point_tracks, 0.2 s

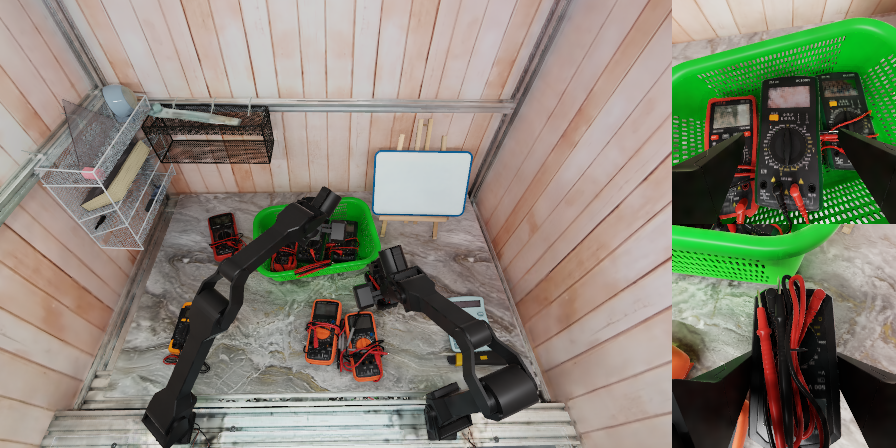R 129 183 931, -15 17 97, 95 -23 19, 60. L -68 20 973, -3 7 100, 100 9 2, 86. Camera 907, 0 -63 -78
0: (395.6, 289.8, 0.814)
1: (368.3, 292.4, 0.923)
2: (394.7, 284.9, 0.938)
10: (310.8, 228.7, 0.854)
11: (330.7, 232.5, 0.974)
12: (295.0, 229.2, 0.972)

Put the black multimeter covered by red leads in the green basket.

0: (395.9, 288.7, 0.808)
1: (374.9, 289.1, 0.921)
2: (388.1, 285.4, 0.929)
10: (310.7, 228.5, 0.851)
11: (331.0, 231.8, 0.972)
12: (295.1, 228.9, 0.970)
